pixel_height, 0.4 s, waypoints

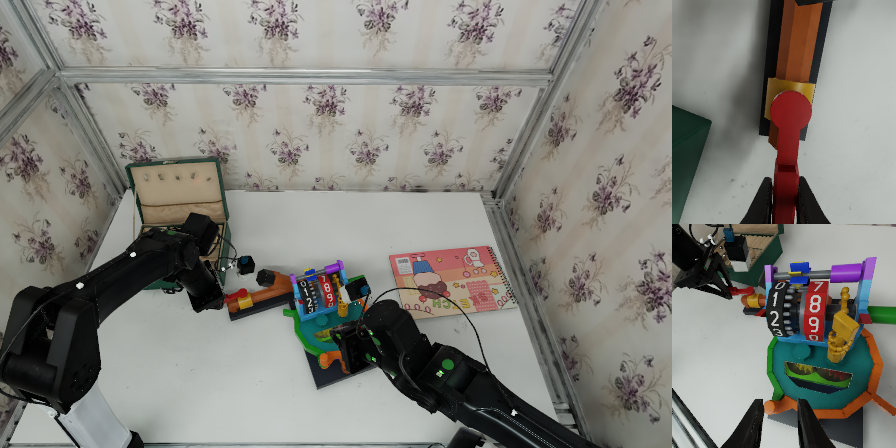R 21 691 325, -56 61 57, 81 26 53, 24. L -256 794 442, 14 99 9, 48 1 -88, 16. Camera 867, 1 76 65, 100 -2 0

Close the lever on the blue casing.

R341331176500500500500 L222309072499459498499
